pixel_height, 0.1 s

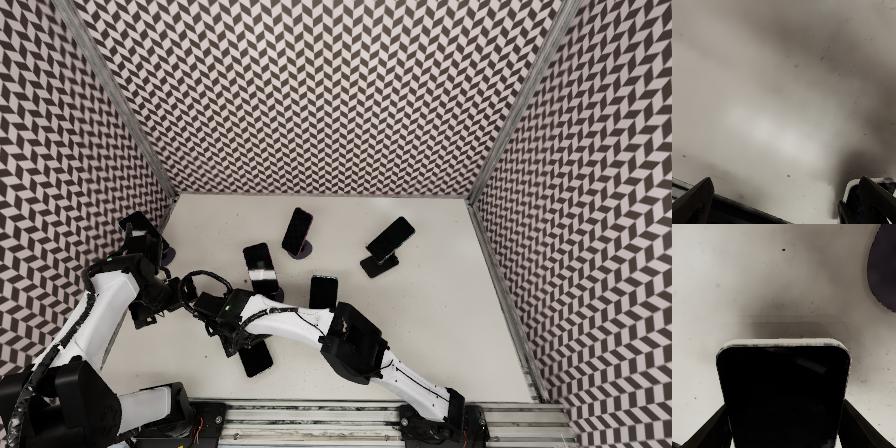R -223 828 278, -13 98 12, 86 5 50, 71. L -398 744 323, -4 99 12, 86 -3 51, 98. Camera 869, 1 78 63, 100 -1 0

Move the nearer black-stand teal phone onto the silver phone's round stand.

R254344018498498492489 L175309125500500500499
